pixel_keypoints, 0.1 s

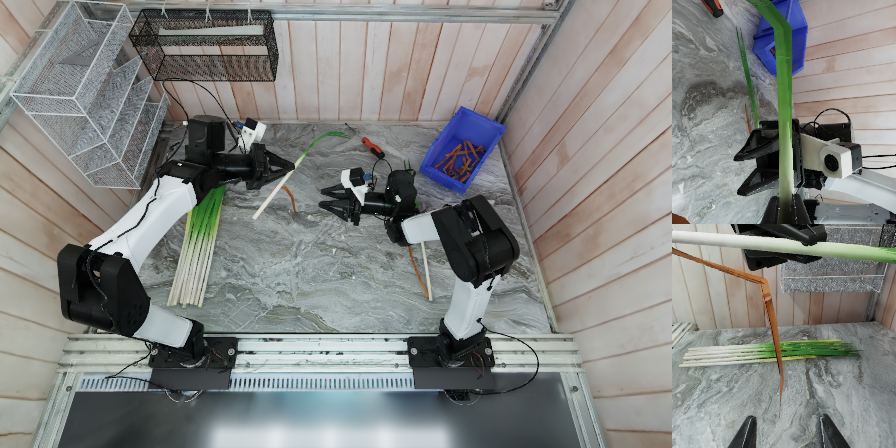R -26 -62 857, -99 -10 6, 12 -86 49, 31. L -107 -127 791, 88 -8 46, 42 -33 -85, 8. Camera 895, 1 -48 -88

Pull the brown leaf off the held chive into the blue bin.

R537468500487477498490447502 L398411481455404481452410475
